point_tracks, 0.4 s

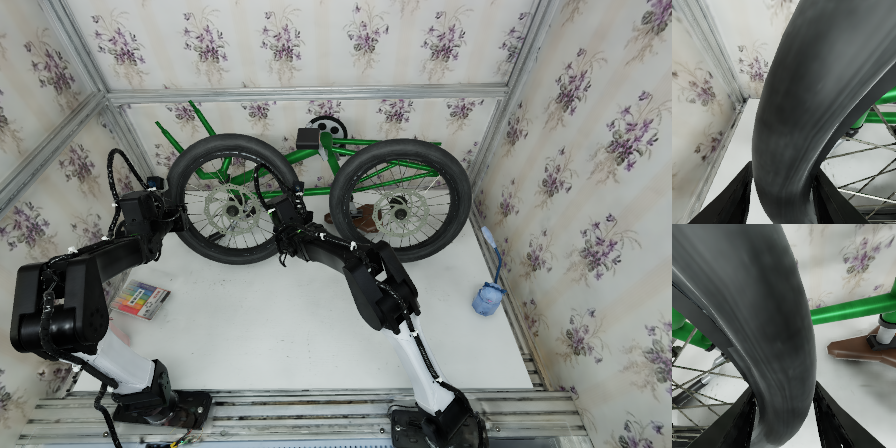R -123 -30 961, -10 -34 94, 98 12 15, 56. L -451 -39 921, -9 -38 92, 100 -7 7, 56. Camera 840, 0 -67 -74
0: (292.8, 228.2, 0.849)
1: (280.7, 212.1, 0.956)
2: (306.7, 215.2, 0.967)
10: (157.0, 226.3, 0.811)
11: (188.6, 209.0, 0.924)
12: (160.4, 210.8, 0.919)

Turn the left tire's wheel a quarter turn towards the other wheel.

0: (285.9, 240.7, 0.869)
1: (279.8, 218.5, 0.969)
2: (290.5, 223.5, 0.981)
10: (150.6, 199.2, 0.769)
11: (174.4, 181.4, 0.877)
12: (159.8, 177.6, 0.867)
